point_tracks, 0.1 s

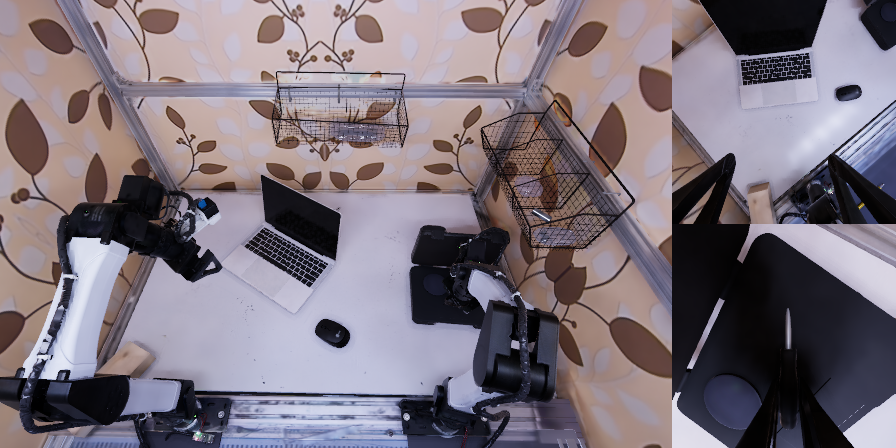R 350 205 918, 20 39 90, 49 75 -44, 17. L -294 69 714, 31 30 90, 75 50 -43, 93. Camera 888, -1 -63 -77
0: (466.1, 287.2, 0.810)
1: (455.0, 290.9, 0.926)
2: (463.5, 301.8, 0.910)
10: (159.1, 241.6, 0.606)
11: (218.1, 269.5, 0.690)
12: (188.6, 241.8, 0.738)

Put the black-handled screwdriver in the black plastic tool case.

0: (465.4, 286.8, 0.817)
1: (455.7, 289.8, 0.933)
2: (463.0, 299.3, 0.920)
10: (159.1, 241.6, 0.606)
11: (218.1, 269.6, 0.690)
12: (188.6, 242.0, 0.738)
